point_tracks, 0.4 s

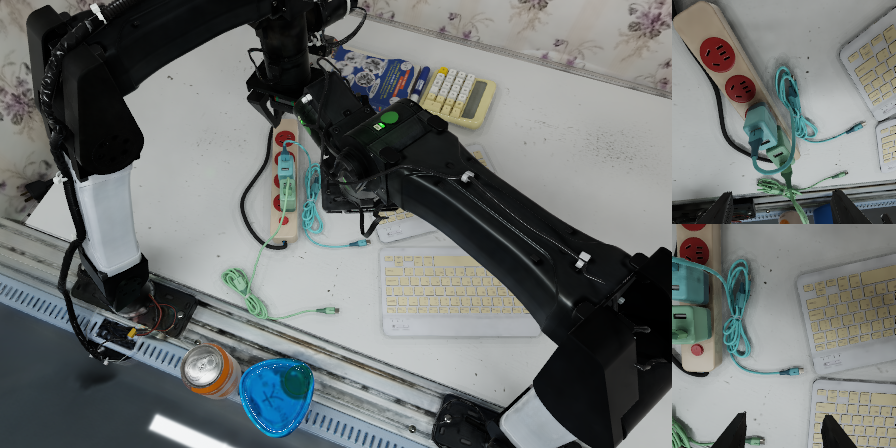R 30 -42 650, -2 10 100, 100 -5 2, 49. L -61 -149 685, 3 53 85, 92 33 -23, 59. Camera 722, 0 -43 -90
0: (364.0, 177.9, 0.531)
1: (333.3, 195.7, 0.650)
2: (381.2, 193.4, 0.651)
10: (286.3, 58.2, 0.583)
11: (319.6, 132.3, 0.676)
12: (272.7, 117.9, 0.694)

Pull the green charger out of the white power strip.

0: (318.0, 182.0, 0.529)
1: (294.8, 191.4, 0.649)
2: (346.9, 189.5, 0.649)
10: (278.4, 42.8, 0.618)
11: (313.1, 113.8, 0.713)
12: (259.8, 107.5, 0.721)
